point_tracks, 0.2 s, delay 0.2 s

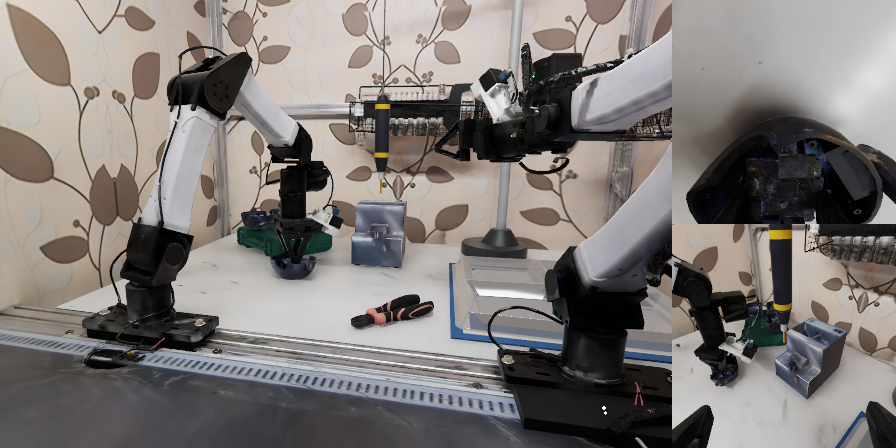R 226 -138 737, -53 -2 85, 85 -8 53, 97. L -95 71 922, -1 99 17, 34 16 -92, 38. Camera 287, 0 -98 -18
0: (522.3, 136.3, 0.635)
1: (438.0, 146.4, 0.706)
2: (482.5, 147.9, 0.768)
10: (293.2, 202.6, 0.901)
11: (297.1, 258.6, 0.895)
12: (290.6, 252.5, 0.949)

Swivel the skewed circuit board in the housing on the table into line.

0: (522.2, 136.4, 0.635)
1: (437.9, 146.5, 0.706)
2: (482.5, 148.0, 0.768)
10: (293.6, 202.8, 0.901)
11: (290.0, 258.3, 0.899)
12: (297.2, 253.1, 0.945)
